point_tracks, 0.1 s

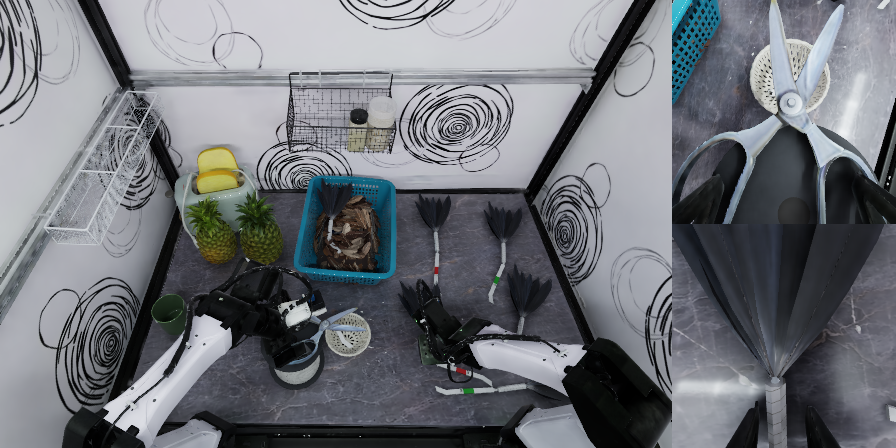R 238 306 924, 0 34 94, 100 -7 2, 35. L -81 233 817, 50 39 77, 34 73 -59, 93. Camera 929, 0 -63 -78
0: (446.9, 347.6, 0.812)
1: (422.3, 350.1, 0.924)
2: (444.7, 348.4, 0.925)
10: (262.2, 321.4, 0.724)
11: (306.3, 356.7, 0.783)
12: (291.3, 309.5, 0.851)

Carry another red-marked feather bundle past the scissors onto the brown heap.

0: (446.3, 346.7, 0.815)
1: (421.1, 349.7, 0.926)
2: (443.8, 347.8, 0.928)
10: (262.2, 321.3, 0.724)
11: (306.3, 356.8, 0.783)
12: (291.2, 309.3, 0.851)
